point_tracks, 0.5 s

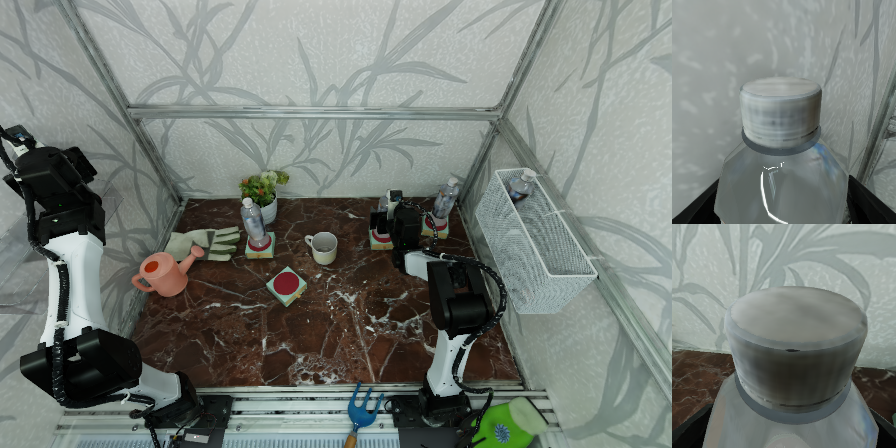R 166 -51 986, -15 -61 78, 99 -12 9, 94. L -622 -128 635, -78 -48 40, 62 -60 51, 84. Camera 896, 1 -63 -77
0: (397.9, 231.3, 0.892)
1: (369.7, 210.3, 0.981)
2: (403.5, 206.4, 0.991)
10: (66.3, 187.7, 0.587)
11: (68.4, 151.7, 0.661)
12: (13.4, 176.0, 0.609)

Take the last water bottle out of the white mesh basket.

0: (399.1, 233.2, 0.882)
1: (370.4, 211.8, 0.970)
2: (404.8, 207.7, 0.981)
10: (67.6, 188.7, 0.581)
11: (69.5, 152.0, 0.655)
12: (13.8, 176.9, 0.602)
